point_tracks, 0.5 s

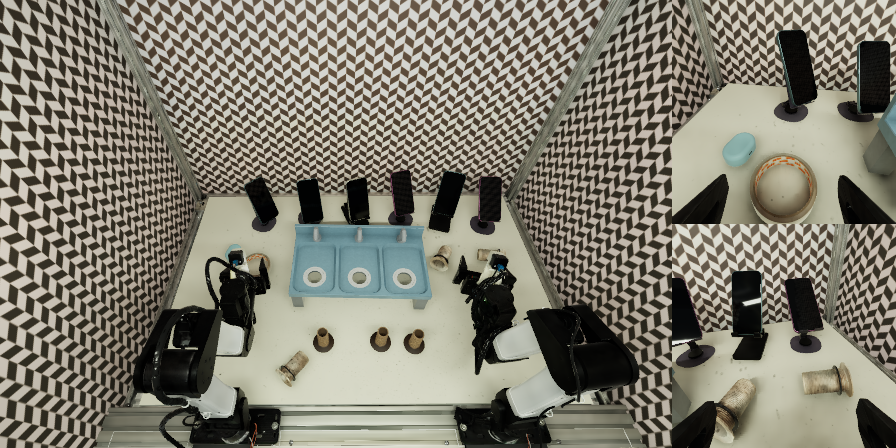R 396 109 892, 23 -69 69, 97 19 -14, 94. L -244 111 914, -10 -63 77, 99 -10 5, 75. Camera 892, -1 -63 -78
0: (485.3, 301.6, 0.809)
1: (460.2, 259.8, 0.900)
2: (503.6, 268.5, 0.884)
10: (243.2, 298.6, 0.822)
11: (265.3, 262.0, 0.916)
12: (230.9, 265.7, 0.912)

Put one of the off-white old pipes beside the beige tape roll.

10: (262.0, 286.6, 0.788)
11: (292.4, 264.2, 0.896)
12: (258.6, 261.2, 0.903)
